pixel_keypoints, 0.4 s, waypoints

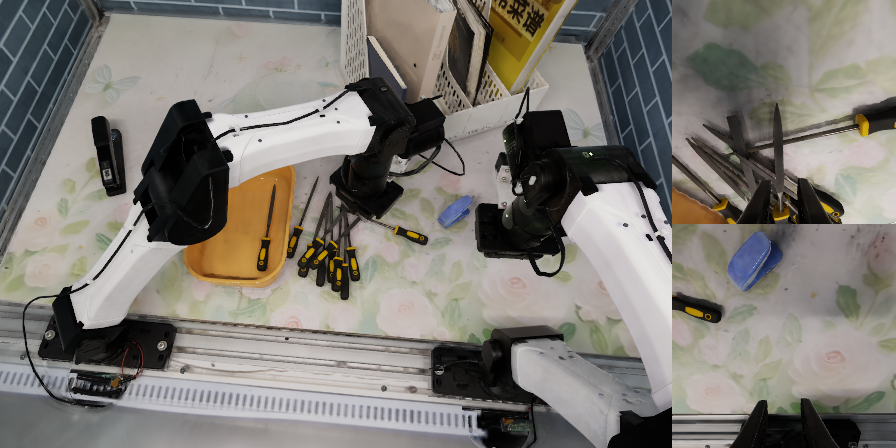R 239 34 644, 1 33 94, 100 5 -3, 25. L 43 -21 743, -4 47 88, 76 59 -28, 21. Camera 710, 0 -43 -90

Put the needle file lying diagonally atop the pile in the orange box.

R691493500641533500674535500 L528435537529500532514482530
